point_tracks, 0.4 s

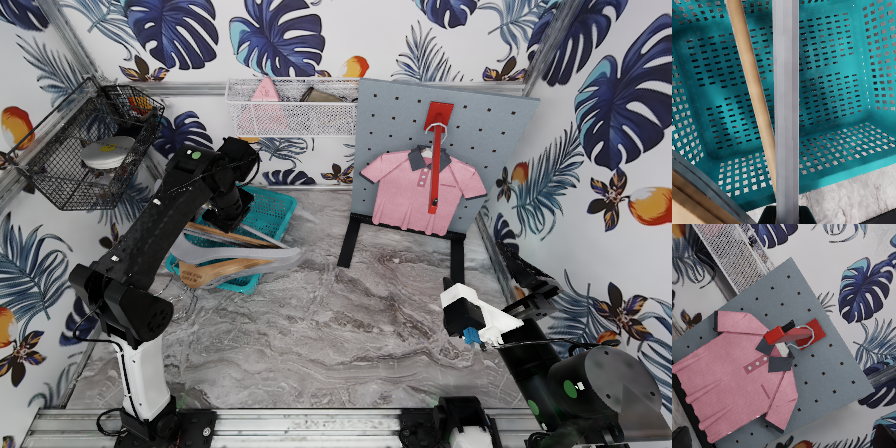R 201 64 430, -25 -77 59, 55 -61 -57, 93. L -247 -7 725, -16 35 92, 47 -79 39, 9. Camera 798, 0 -63 -78
0: (527.5, 354.0, 0.359)
1: (445.7, 287.9, 0.462)
2: (509.9, 246.2, 0.398)
10: (225.8, 200.2, 0.615)
11: (238.1, 216.6, 0.731)
12: (230.9, 226.0, 0.720)

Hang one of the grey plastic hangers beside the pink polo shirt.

0: (527.6, 354.0, 0.359)
1: (445.7, 287.8, 0.462)
2: (509.9, 246.1, 0.398)
10: (240.7, 218.4, 0.561)
11: (253.2, 228.1, 0.679)
12: (244.4, 230.8, 0.675)
